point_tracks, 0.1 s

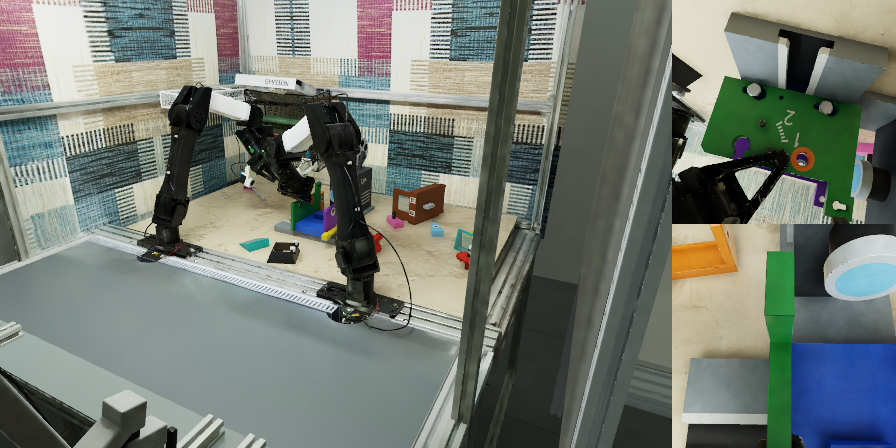R -91 -79 1456, 33 45 83, 87 20 -46, 10. L -193 -147 1512, 56 81 -20, 46 -10 88, 40. Camera 576, 0 -93 -37
0: (290.6, 178.0, 1.357)
1: (302.5, 197.6, 1.463)
2: (310.7, 199.3, 1.450)
10: (256.5, 149.5, 1.535)
11: (281.2, 178.2, 1.538)
12: (270.6, 178.5, 1.485)

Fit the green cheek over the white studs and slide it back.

0: (291.2, 177.1, 1.364)
1: (305.5, 196.2, 1.469)
2: (310.9, 197.2, 1.459)
10: (256.4, 149.5, 1.535)
11: (281.2, 178.3, 1.538)
12: (270.4, 178.6, 1.485)
